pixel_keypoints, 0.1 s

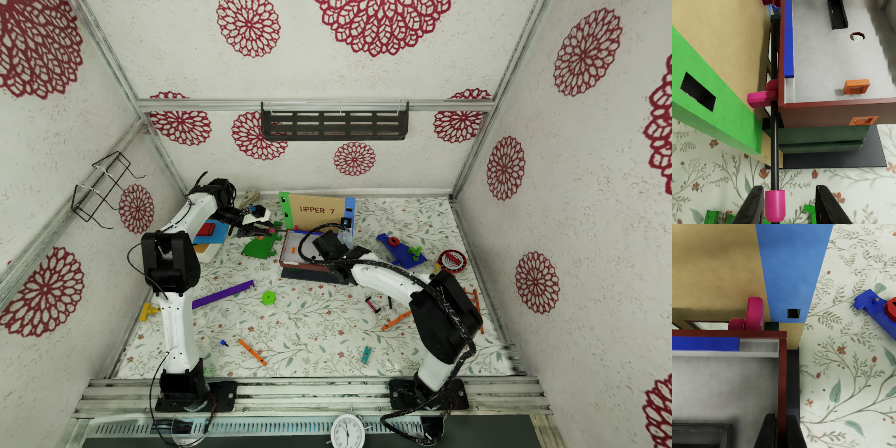R 27 87 895, 9 -12 99, 99 10 -7, 4. L -224 19 939, 81 35 47, -12 89 -45, 30. Camera 879, 0 -64 -77

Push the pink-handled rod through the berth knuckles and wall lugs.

R506557501507540500511542500 L394490527426520525431496527
